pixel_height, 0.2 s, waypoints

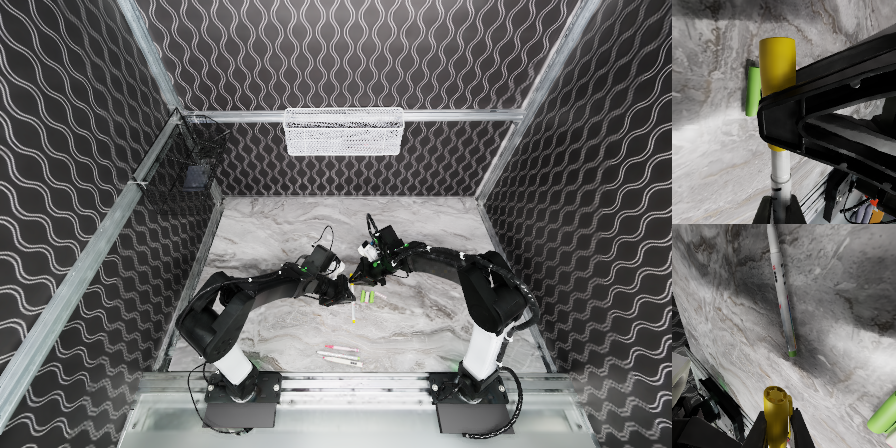R 52 816 429, -71 70 -3, 70 71 1, 13. L 41 815 367, 70 71 -1, 71 -70 1, 9. Camera 899, 0 77 63, 100 1 0

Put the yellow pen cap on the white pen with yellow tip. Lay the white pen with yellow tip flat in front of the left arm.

R354289082500500499487 L351296085500500501491
